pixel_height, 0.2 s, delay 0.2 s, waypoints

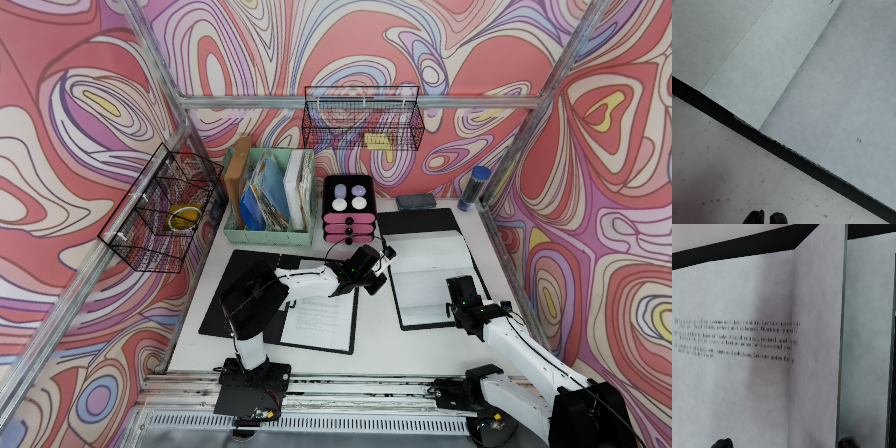R 380 832 348, 36 79 50, 9 50 -86, 43. L 131 808 439, 60 69 40, 55 0 -83, 2. Camera 891, -2 77 63, 100 2 0

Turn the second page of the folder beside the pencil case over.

R465306056498500500501 L382276083500500500501
